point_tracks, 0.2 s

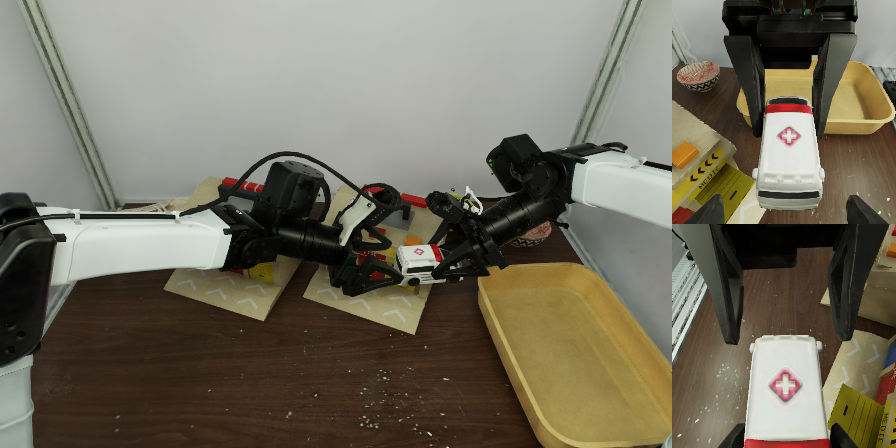R 153 57 664, -80 52 29, -10 -61 79, 44. L 80 55 654, 91 24 33, 12 61 -78, 70. Camera 669, 0 -78 -63
0: (507.8, 220.4, 0.629)
1: (441.8, 275.6, 0.639)
2: (430.0, 247.4, 0.689)
10: (314.8, 242.2, 0.614)
11: (395.4, 281.3, 0.618)
12: (382.6, 241.1, 0.689)

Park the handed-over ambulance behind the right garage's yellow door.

0: (507.7, 220.3, 0.629)
1: (437.5, 265.4, 0.656)
2: (433.9, 256.6, 0.672)
10: (326.7, 242.1, 0.618)
11: (407.0, 281.0, 0.621)
12: (393.1, 241.2, 0.692)
